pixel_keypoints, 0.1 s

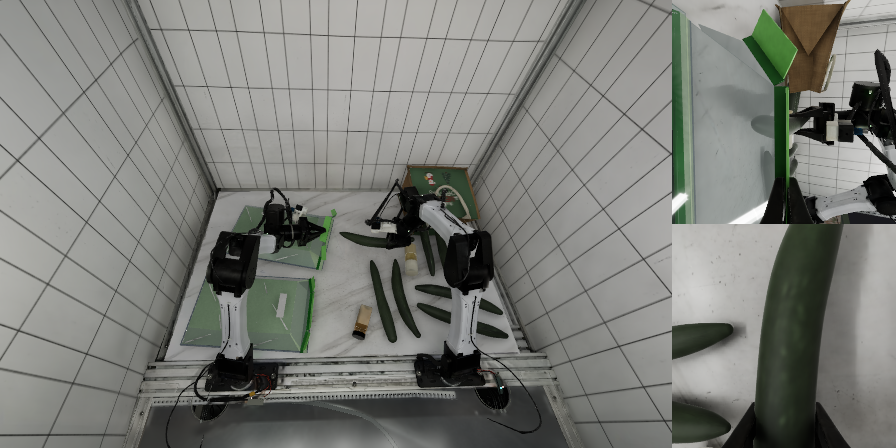R 197 70 1019, -39 55 74, 10 -77 63, 35. L -50 25 1001, 94 -4 34, 25 -58 -78, 1. Camera 909, 3 -61 -79

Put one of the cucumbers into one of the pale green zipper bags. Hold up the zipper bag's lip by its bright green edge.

R571502498553532507552523490 L454513500487509504486512496
